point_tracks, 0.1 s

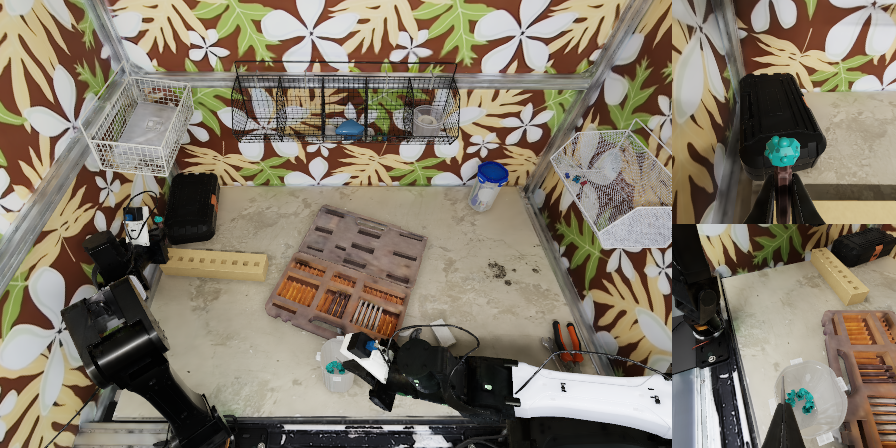R 24 262 676, -80 7 59, 36 -73 58, 2. L -442 20 929, 8 -54 84, 100 3 -8, 11. Camera 885, 0 -63 -78
0: (409.6, 378.2, 0.605)
1: (347.2, 372.4, 0.669)
2: (351.3, 360.9, 0.682)
10: (135.1, 261.3, 0.828)
11: (166.7, 232.0, 0.928)
12: (155.0, 231.5, 0.930)

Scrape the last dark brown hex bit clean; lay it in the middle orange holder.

0: (409.6, 378.2, 0.605)
1: (347.4, 371.8, 0.670)
2: (351.1, 361.5, 0.682)
10: (142.3, 269.0, 0.770)
11: (183.9, 248.2, 0.876)
12: (176.8, 247.7, 0.882)
